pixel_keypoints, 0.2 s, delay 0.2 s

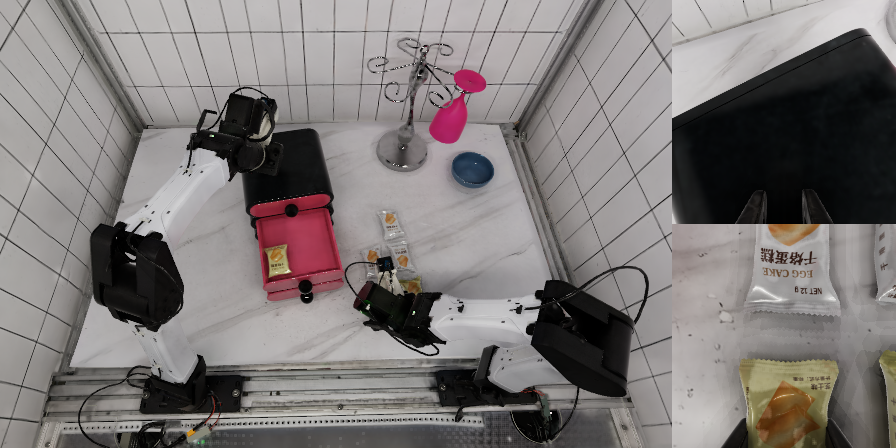R 112 183 902, -11 -1 99, 98 -16 11, 39. L -149 -152 879, 17 -13 98, 96 25 -13, 22. Camera 884, 1 -50 -86

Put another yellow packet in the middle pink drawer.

R563627469538612474560605473 L417404520443415519429410518
